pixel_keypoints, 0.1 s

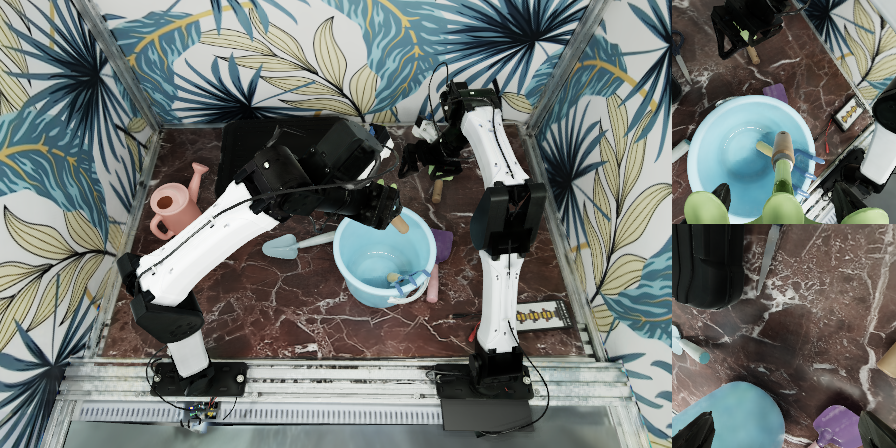R 198 -119 973, -39 46 80, 90 0 45, 92. L 74 -36 690, 57 6 82, 76 34 -56, 68. Camera 940, -2 -50 -87

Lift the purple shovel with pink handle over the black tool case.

R621424523577466539623480500 L503454508556471527518457507
